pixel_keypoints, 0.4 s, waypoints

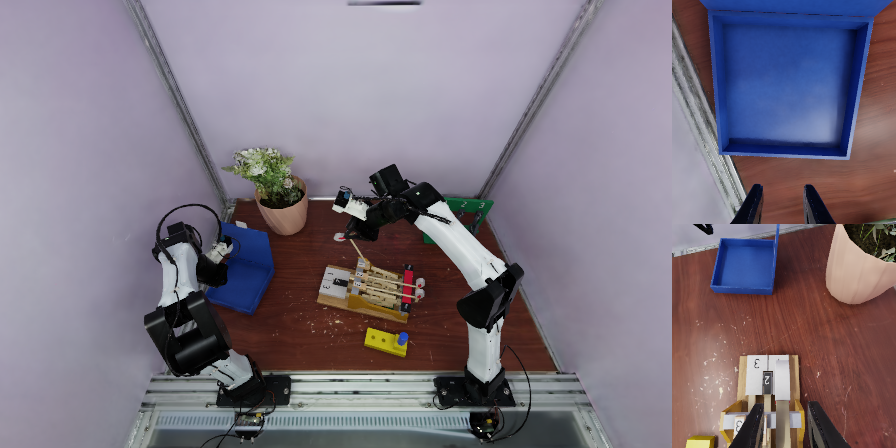R 37 19 765, -67 35 66, 24 -74 63, 28. L -360 173 829, 7 48 87, 95 22 -20, 24. Camera 884, -1 -64 -77

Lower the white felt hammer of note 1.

R541488508508518512511503504 L365563500391586500378580500
